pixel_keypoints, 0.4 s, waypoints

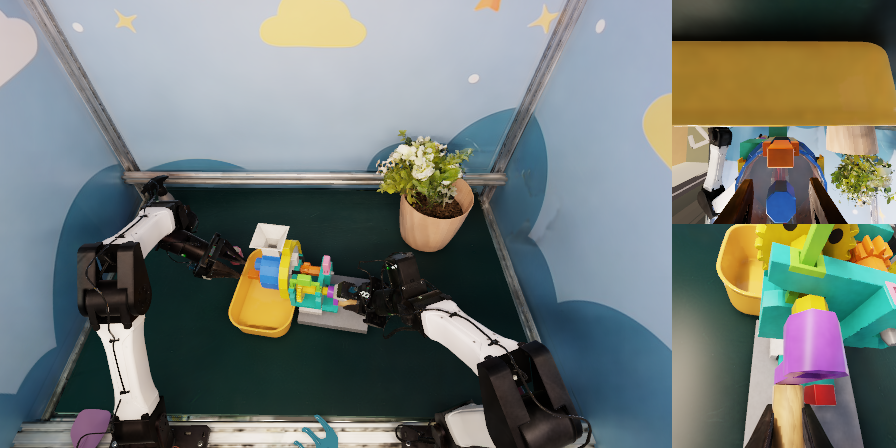R 33 191 862, -73 17 67, 15 -90 40, 21. L -253 112 918, 83 44 33, 16 -76 63, 41. Camera 898, 0 -63 -77

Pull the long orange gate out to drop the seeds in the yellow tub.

R555631430511639441513626432 L358536500406551500398580500
